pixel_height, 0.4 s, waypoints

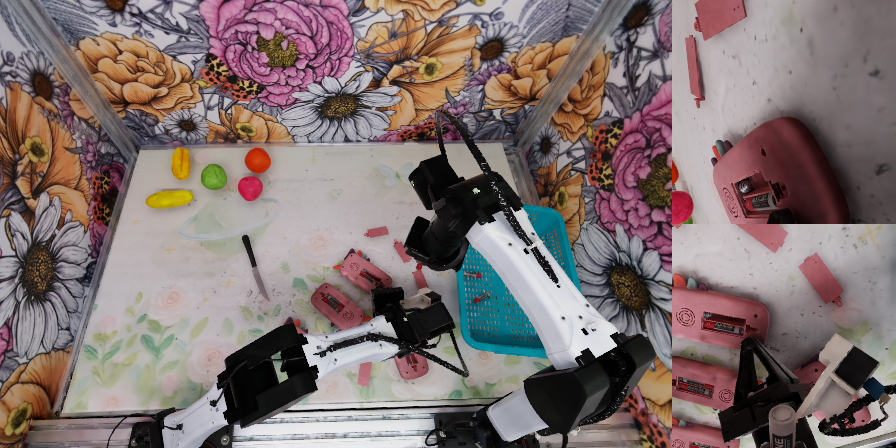R 175 639 271, -6 100 6, 90 8 -44, 9. L 112 810 264, -11 65 75, 11 76 -64, 0. Camera 843, 1 88 48, 100 -1 0

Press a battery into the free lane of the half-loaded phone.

R394240234516456509491 L377295012494501505500
